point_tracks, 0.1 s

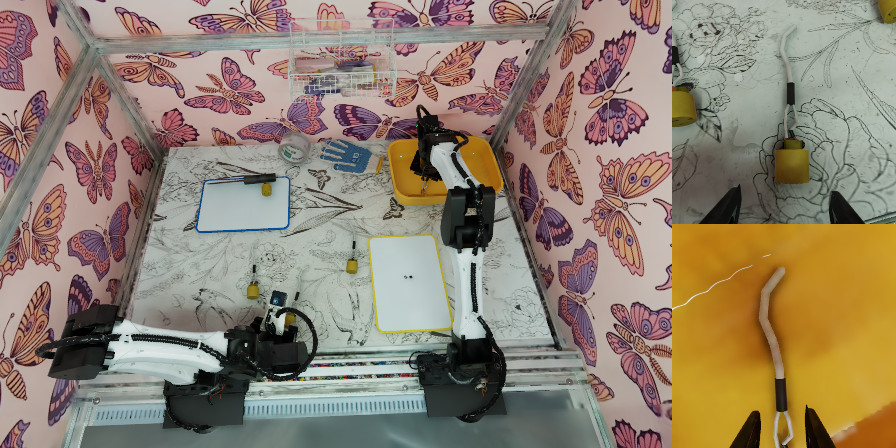R 292 -159 1169, 22 16 96, 90 36 -26, 27. L -132 245 906, 15 -17 97, 97 21 -12, 56. Camera 974, -1 -51 -86
0: (430.2, 161.0, 1.053)
1: (422.0, 170.9, 1.175)
2: (436.5, 175.8, 1.162)
10: (265.0, 349.1, 0.789)
11: (296.6, 328.5, 0.902)
12: (266.9, 320.8, 0.910)

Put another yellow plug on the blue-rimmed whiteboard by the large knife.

0: (433.0, 151.2, 1.007)
1: (423.9, 161.1, 1.129)
2: (439.1, 166.5, 1.118)
